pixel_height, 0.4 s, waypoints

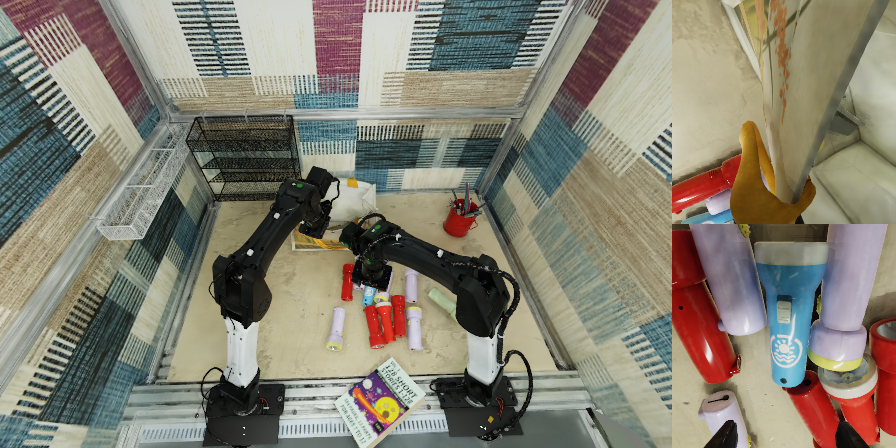R 88 772 387, 0 100 -1, 95 0 -31, 55. L -55 683 537, 15 93 33, 37 -36 86, 4. Camera 880, -1 78 63, 100 2 0

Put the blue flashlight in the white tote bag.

R368298057519500494483 L322228197500500500496
